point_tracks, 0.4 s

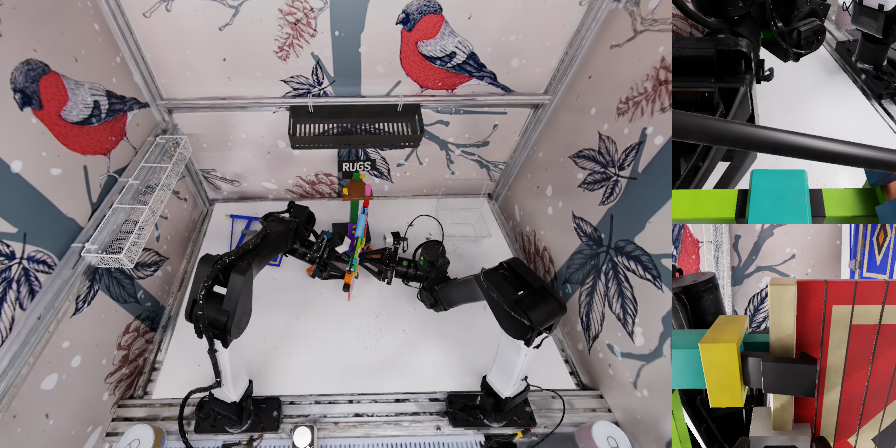R 75 98 838, -96 -20 20, 2 66 75, 25. L 36 119 792, 91 42 9, -27 72 -64, 37. Camera 876, -1 -65 -76
0: (406.9, 269.4, 0.814)
1: (363.5, 254.7, 0.821)
2: (362.7, 264.1, 0.855)
10: (307.6, 251.0, 0.782)
11: (346.9, 278.9, 0.774)
12: (352.2, 261.0, 0.810)

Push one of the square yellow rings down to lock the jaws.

0: (406.8, 269.4, 0.814)
1: (363.3, 257.4, 0.830)
2: (363.0, 261.5, 0.845)
10: (306.8, 250.7, 0.782)
11: (346.4, 278.2, 0.774)
12: (351.6, 259.9, 0.811)
